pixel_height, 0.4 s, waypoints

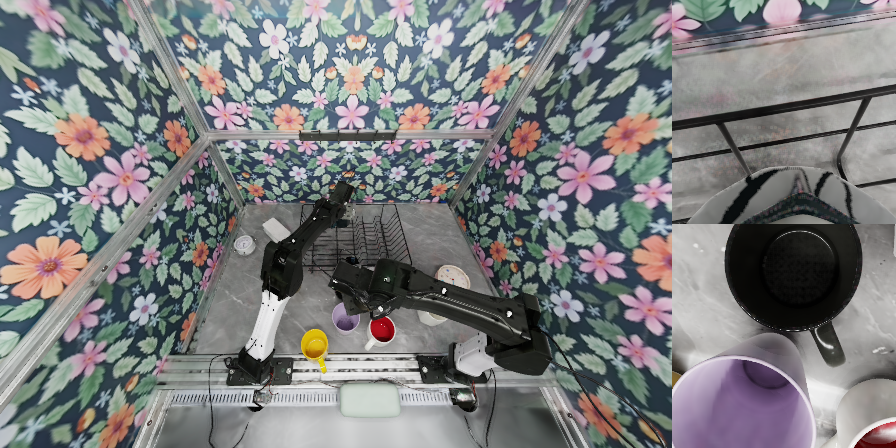R 57 607 199, -15 97 20, 96 9 27, 41. L 24 646 607, 14 72 68, 98 -3 -17, 78. Camera 801, 0 77 63, 100 0 0

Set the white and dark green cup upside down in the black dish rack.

R359306173497500489501 L341214138495499504459
